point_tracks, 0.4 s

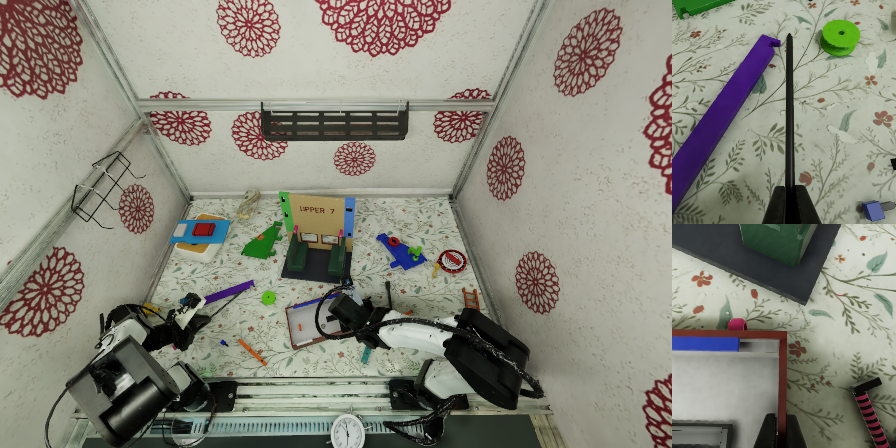R 48 258 872, -12 1 99, 96 -26 12, 4. L -385 284 832, 49 -2 87, 75 51 -42, 5. Camera 879, 0 -64 -77
0: (359.2, 320.7, 0.753)
1: (347.7, 308.9, 0.870)
2: (355.1, 306.6, 0.873)
10: (163.4, 334.8, 0.727)
11: (207.6, 323.1, 0.827)
12: (202.8, 317.5, 0.837)

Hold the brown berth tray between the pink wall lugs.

0: (360.8, 314.6, 0.718)
1: (349.1, 302.8, 0.835)
2: (355.6, 300.8, 0.838)
10: (163.4, 334.9, 0.727)
11: (207.1, 322.5, 0.828)
12: (203.3, 318.0, 0.836)
